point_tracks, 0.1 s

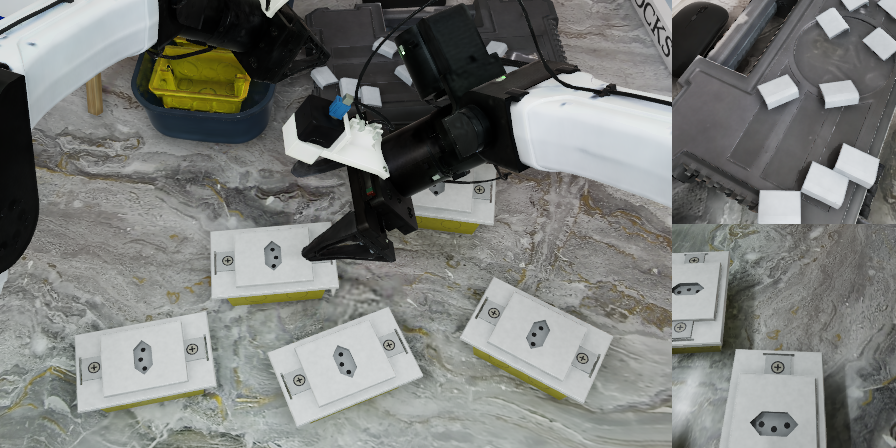R -24 -15 740, -84 39 38, -13 -83 55, 89. L -31 -195 850, 65 3 76, 51 72 -47, 44. Camera 746, 1 -54 -84
0: (423.7, 153.6, 0.694)
1: (317.2, 257.5, 0.710)
2: (304.0, 162.1, 0.770)
10: (221.7, 16.0, 0.759)
11: (321.6, 60.8, 0.835)
12: (292.1, 23.9, 0.865)

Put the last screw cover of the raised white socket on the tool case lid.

0: (423.8, 153.7, 0.694)
1: (317.3, 258.0, 0.710)
2: (304.0, 161.9, 0.770)
10: (225.6, 16.5, 0.763)
11: (324.7, 60.9, 0.840)
12: (294.6, 23.4, 0.870)
